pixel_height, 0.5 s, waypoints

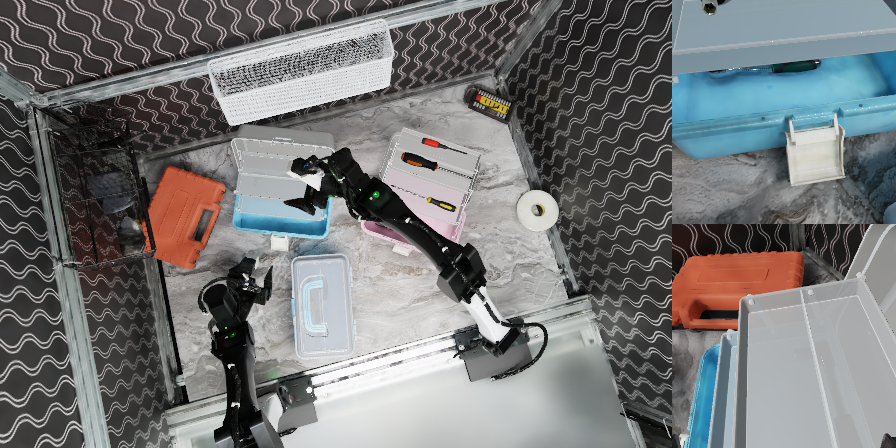R -106 1054 284, -89 44 12, 20 14 97, 92. L -205 1144 85, 24 56 79, 96 -1 -28, 65. Camera 1246, 0 98 17, 100 0 0

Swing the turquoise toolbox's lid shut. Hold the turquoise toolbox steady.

R292191156506485496501 L258266104501499501501
